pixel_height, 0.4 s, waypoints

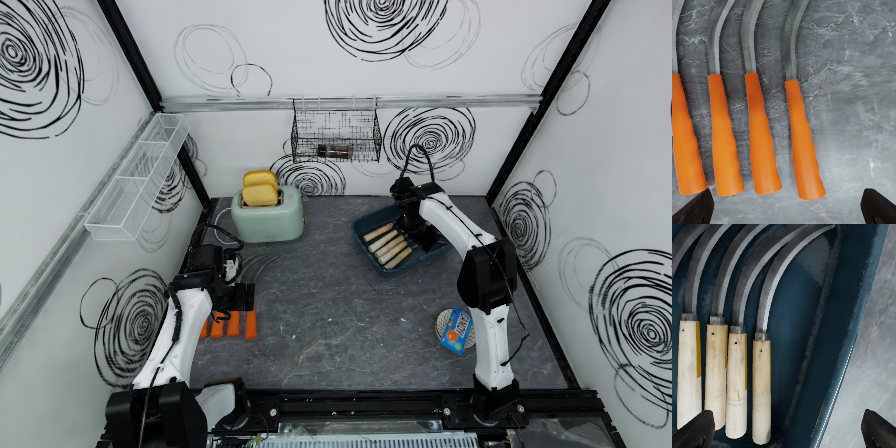R 253 753 573, 25 95 20, 67 -2 -75, 88. L -277 755 367, 0 94 34, 100 -1 2, 88. Camera 883, 0 76 65, 100 0 0

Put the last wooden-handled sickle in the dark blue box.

R417237140502499500501 L234301127500500500501
